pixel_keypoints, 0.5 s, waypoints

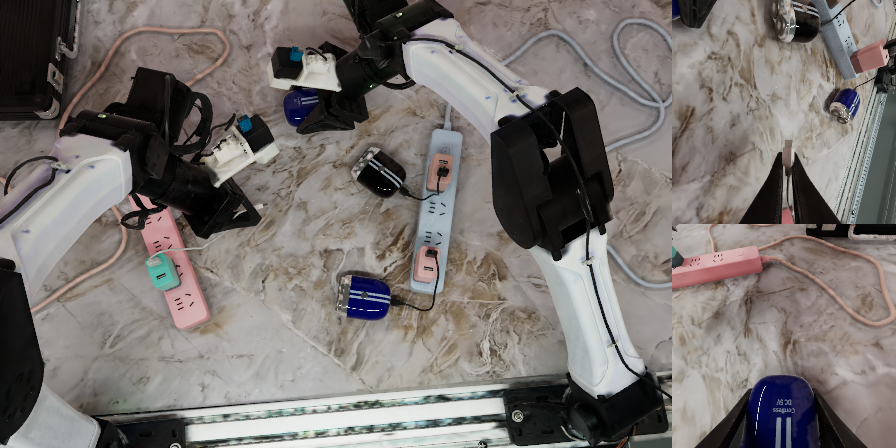R -48 -164 851, -72 32 61, -17 -94 30, 57. L -113 -11 777, 60 31 74, 51 57 -64, 8. Camera 813, 1 -24 -97

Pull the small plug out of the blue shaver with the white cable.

R528265515468338523465304508 L342452518411509526404497518
